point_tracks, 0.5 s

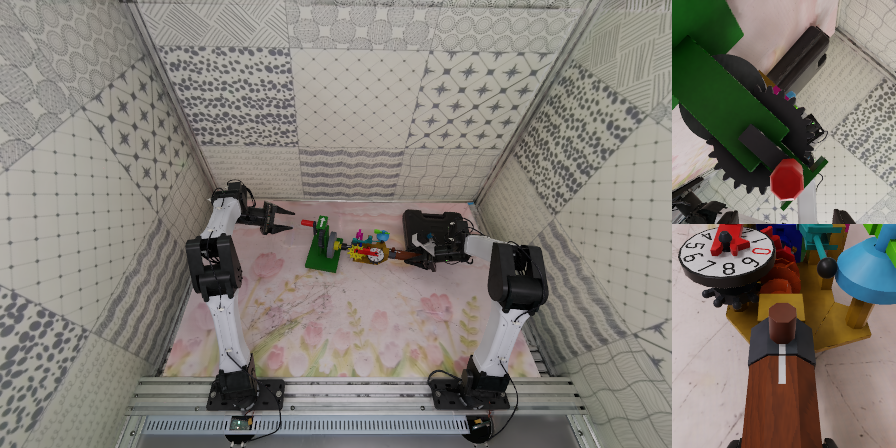R 258 116 965, -87 15 47, 20 -76 62, 32. L -157 -12 917, 89 11 43, 19 -97 -14, 46. Camera 888, 2 -64 -77
0: (444.5, 253.4, 0.909)
1: (408.5, 262.9, 0.949)
2: (409.0, 250.7, 0.981)
10: (252.9, 216.2, 0.864)
11: (291.0, 210.9, 0.912)
12: (287.9, 230.0, 0.921)

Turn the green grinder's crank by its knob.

0: (443.4, 253.5, 0.913)
1: (407.7, 259.3, 0.961)
2: (407.9, 254.6, 0.974)
10: (254.5, 214.6, 0.886)
11: (291.7, 208.7, 0.931)
12: (289.2, 227.7, 0.939)
